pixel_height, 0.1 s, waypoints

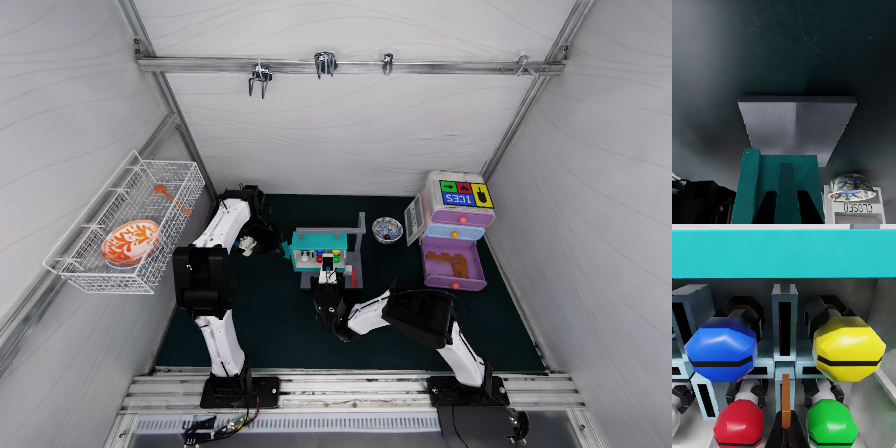R -15 739 465, 0 3 100, 100 1 0, 3. L -165 720 490, 42 91 0, -1 1 100, 10. Camera 865, 1 76 64, 100 -1 0

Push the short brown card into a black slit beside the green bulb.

R328262127500499500497 L281252145499501500490
